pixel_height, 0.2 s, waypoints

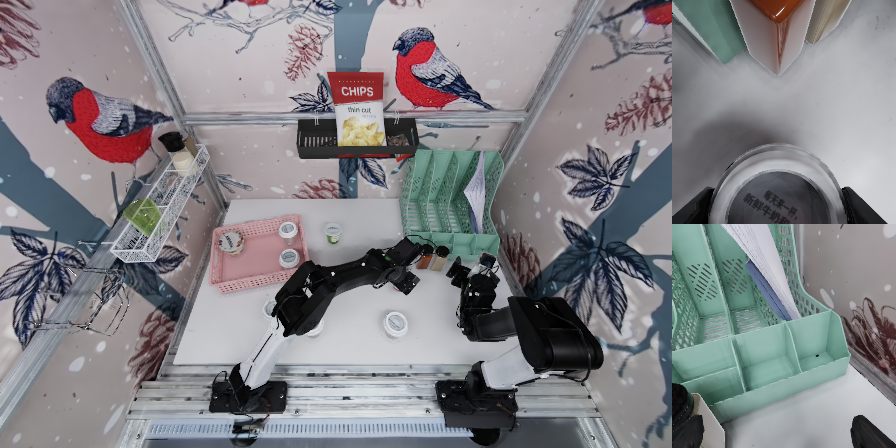R 436 760 472, 38 21 90, 91 9 -41, 85. L 217 812 460, 41 84 34, 64 0 -76, 72. Camera 878, -1 76 65, 100 1 0

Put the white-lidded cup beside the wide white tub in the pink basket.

R472265118 L404268119501499499494
